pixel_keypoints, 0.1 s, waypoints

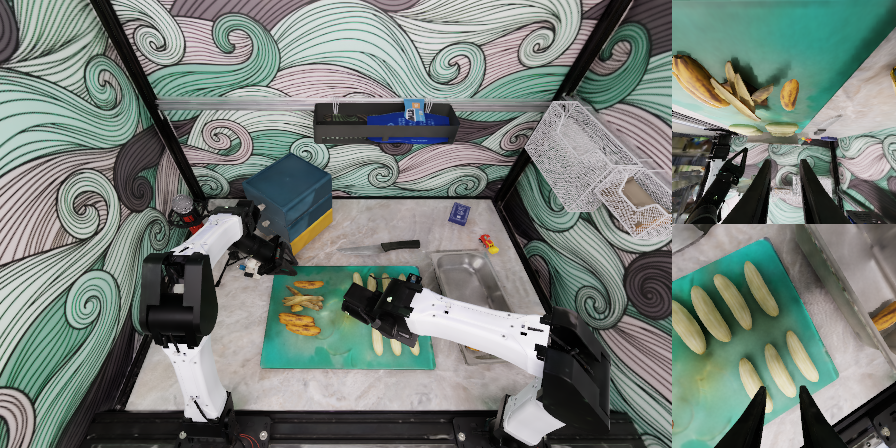R 158 244 708, 29 32 90, 86 32 -39, 35. L -119 121 802, 68 50 54, 0 -74 68, 28. Camera 799, 0 -65 -76

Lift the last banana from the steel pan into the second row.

R576647484574644481591661478 L421534491458549496456576490
